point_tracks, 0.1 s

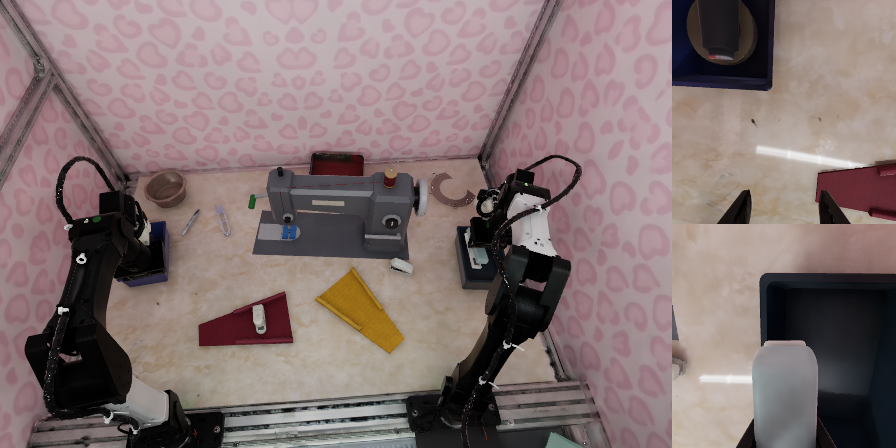R 358 51 1032, -15 41 90, 99 8 13, 28. L -418 108 931, -4 40 92, 97 -21 13, 40. Camera 998, 0 -56 -83
0: (501.5, 224.9, 0.924)
1: (468.0, 243.6, 1.029)
2: (485.7, 245.0, 1.035)
10: (131.4, 253.8, 0.821)
11: (166.9, 268.0, 0.935)
12: (139.9, 274.0, 0.927)

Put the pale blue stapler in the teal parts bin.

0: (506.2, 223.3, 0.925)
1: (477.1, 241.5, 1.033)
2: (484.5, 242.3, 1.035)
10: (131.4, 253.8, 0.821)
11: (166.7, 268.1, 0.935)
12: (140.0, 274.0, 0.927)
